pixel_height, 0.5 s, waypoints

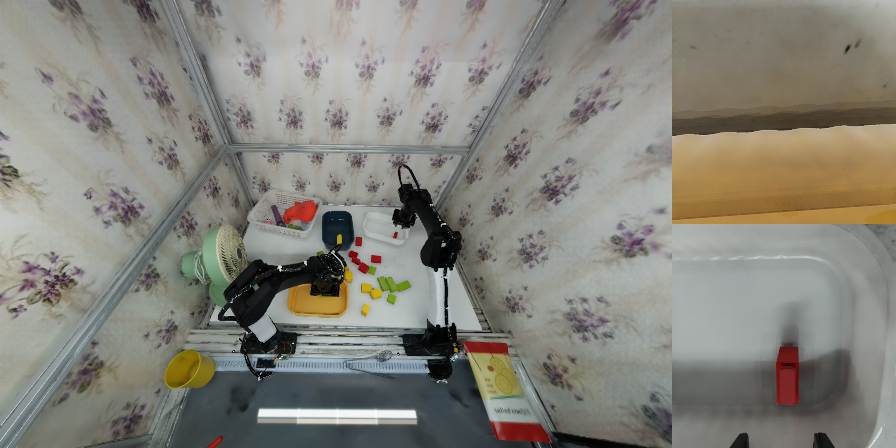R 333 743 649, 3 98 21, 94 4 -34, 26. L -25 829 338, 9 99 7, 99 -8 -7, 63. Camera 854, 1 75 66, 100 -2 0

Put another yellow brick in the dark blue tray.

R399226110500500500501 L330281101506483499512
